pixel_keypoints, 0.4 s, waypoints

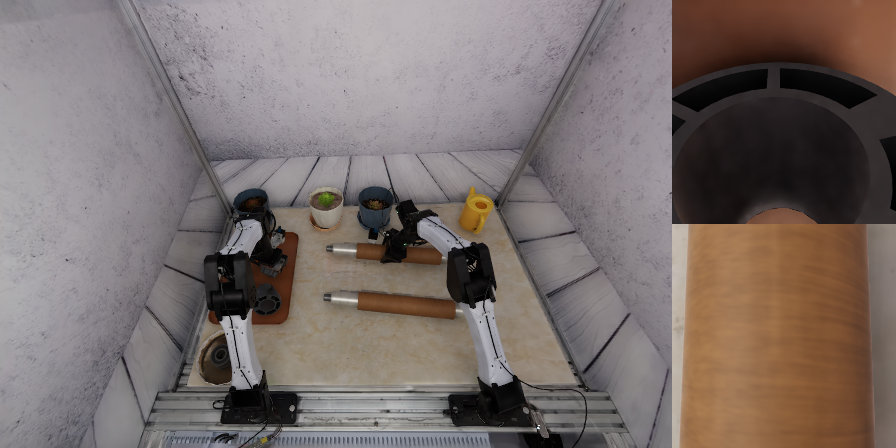R 178 108 1073, -47 51 72, 13 -77 63, 60. L -235 151 1031, 2 63 77, 93 28 -25, 78. Camera 924, -5 -65 -76

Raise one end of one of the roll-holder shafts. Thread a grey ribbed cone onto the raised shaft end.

R569516487548546499548533476 L423527450442558466420547459
